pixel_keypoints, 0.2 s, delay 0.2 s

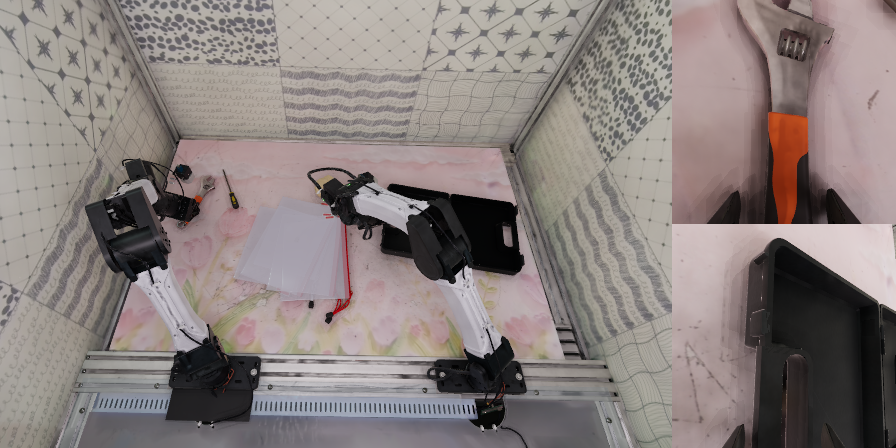R 147 -27 1017, 61 -1 80, 77 -24 -59, 42. L -436 -43 1054, 13 8 99, 96 25 -15, 50. Camera 889, 2 -54 -84

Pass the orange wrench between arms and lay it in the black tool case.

R525480480537484486558475481 L329470500363481501344474499
